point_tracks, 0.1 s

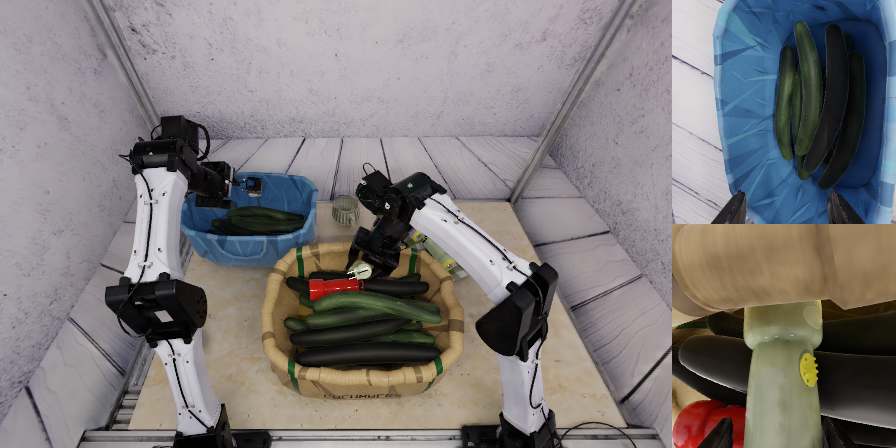R 56 105 699, -39 68 62, 89 46 5, 47. L -250 -73 748, 25 14 96, -6 99 -13, 43. Camera 803, -1 -66 -75
0: (386.3, 235.3, 0.624)
1: (347.4, 263.1, 0.697)
2: (373.5, 276.5, 0.700)
10: (200.3, 180.4, 0.633)
11: (232.0, 206.9, 0.744)
12: (234.8, 181.6, 0.752)

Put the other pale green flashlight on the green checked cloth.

0: (386.3, 235.3, 0.624)
1: (349.0, 263.9, 0.697)
2: (372.0, 275.8, 0.700)
10: (200.4, 180.3, 0.633)
11: (232.0, 206.8, 0.744)
12: (234.8, 181.6, 0.752)
